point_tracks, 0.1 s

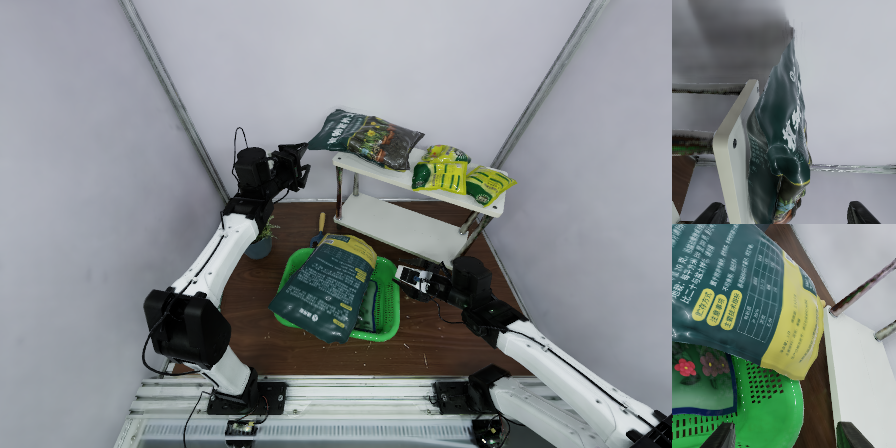R 184 135 666, -69 -21 69, 37 -93 8, 53. L -87 -186 655, 52 -64 57, -2 -67 -74, 65. Camera 792, -1 -65 -76
0: (443.2, 288.3, 0.583)
1: (396.4, 283.4, 0.663)
2: (405.1, 259.4, 0.669)
10: (276.2, 180.2, 0.587)
11: (303.0, 143.3, 0.623)
12: (306.5, 170.2, 0.686)

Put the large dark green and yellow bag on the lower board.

0: (437.0, 285.8, 0.591)
1: (390.7, 285.4, 0.669)
2: (393.5, 257.8, 0.646)
10: (276.3, 180.3, 0.587)
11: (303.1, 143.3, 0.623)
12: (306.6, 170.4, 0.686)
